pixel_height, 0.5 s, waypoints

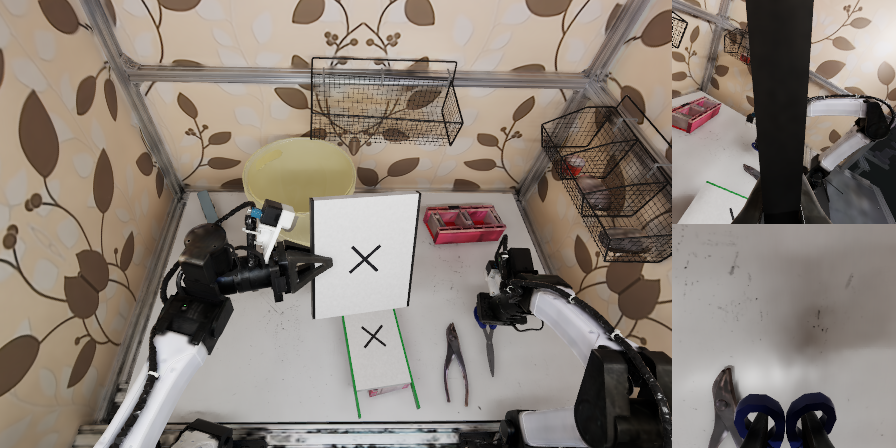R 386 847 380, 0 98 22, 100 2 -6, 22. L -11 521 329, 97 4 23, 22 -46 -86, 16. Camera 921, 1 79 61, 100 -2 0

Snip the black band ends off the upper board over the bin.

R484329033475503500496 L329276402498513501484
